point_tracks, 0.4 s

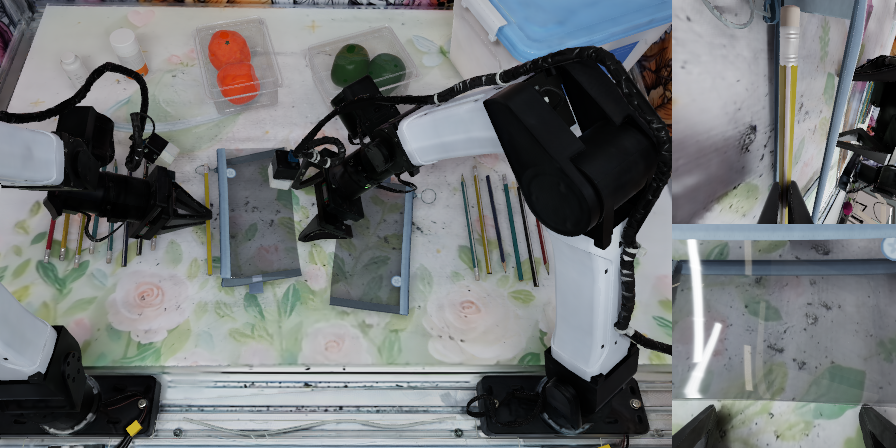R -50 -22 799, -70 43 57, -14 -87 48, 90. L -197 -13 772, 77 20 60, 62 -45 -64, 6. Camera 704, 2 -48 -88
0: (360.7, 171.6, 0.731)
1: (307.4, 241.6, 0.773)
2: (299.4, 179.8, 0.826)
10: (118.3, 196.7, 0.700)
11: (205.9, 211.3, 0.764)
12: (197.9, 219.5, 0.781)

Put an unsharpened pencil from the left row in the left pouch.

0: (360.7, 171.5, 0.731)
1: (307.3, 241.4, 0.773)
2: (299.4, 179.7, 0.825)
10: (120.3, 197.3, 0.701)
11: (207.9, 211.8, 0.762)
12: (202.2, 218.2, 0.776)
